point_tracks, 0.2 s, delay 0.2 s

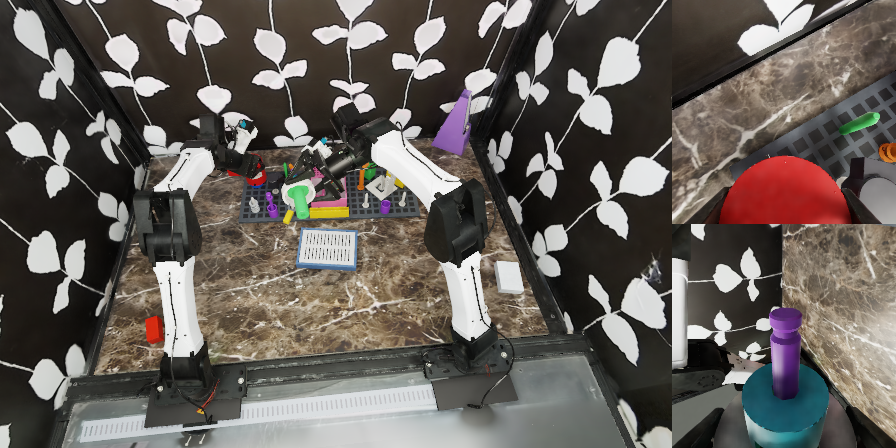R -84 -79 811, -85 49 21, 46 46 76, 75. L -251 -182 1051, 35 -6 94, 88 38 -30, 64. Camera 880, -1 -55 -84
0: (343.9, 162.4, 0.786)
1: (288.1, 178.4, 0.774)
2: (310.3, 200.5, 0.847)
10: (226.6, 158.8, 0.939)
11: (263.6, 167.9, 1.039)
12: (240.9, 158.8, 1.064)

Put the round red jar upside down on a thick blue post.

0: (343.9, 162.4, 0.786)
1: (293.3, 183.5, 0.790)
2: (305.7, 196.0, 0.831)
10: (228.0, 162.6, 0.956)
11: (258.8, 168.7, 1.062)
12: (247.5, 164.1, 1.075)
